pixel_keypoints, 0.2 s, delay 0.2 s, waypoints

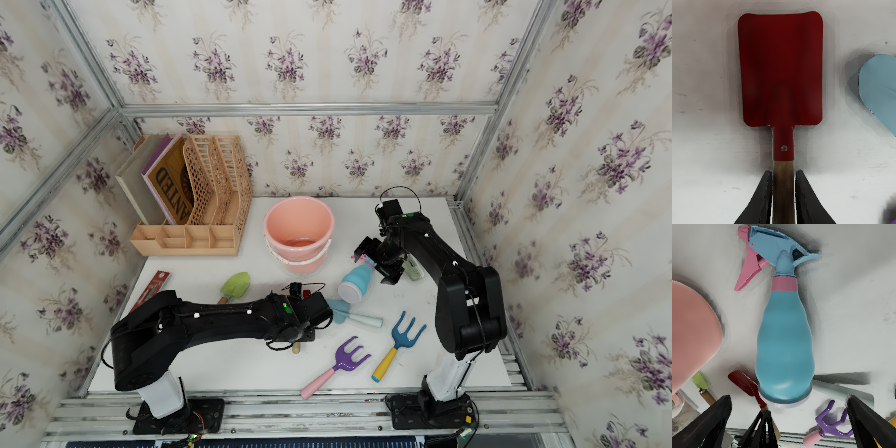R 99 131 877, -33 53 78, 77 63 -10, 89. L -106 294 850, -1 35 94, 100 -2 1, 17. Camera 875, 1 -65 -76

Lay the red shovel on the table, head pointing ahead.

R554539504519549502550588501 L457654500474657500450658500
